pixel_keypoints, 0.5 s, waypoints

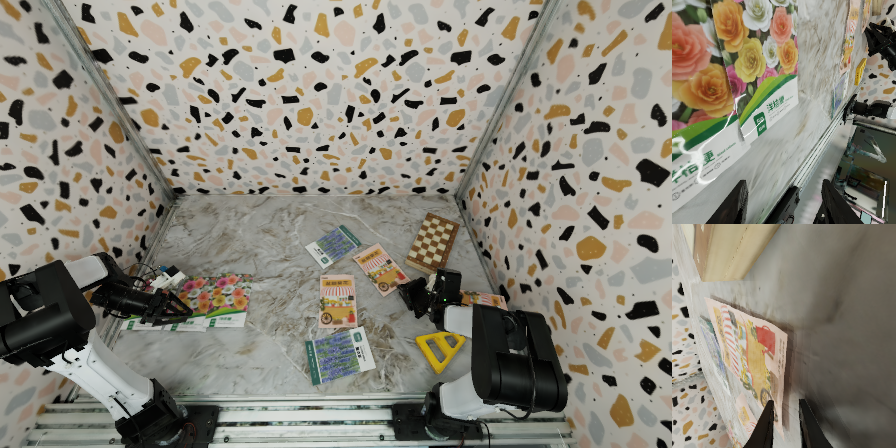R 202 202 850, -41 -7 91, 34 91 22, 18. L -400 241 730, 80 41 43, 60 -49 -63, 51. Camera 797, 1 -64 -77

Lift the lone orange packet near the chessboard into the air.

R592615508562586505566606508 L300616500353629496347642503
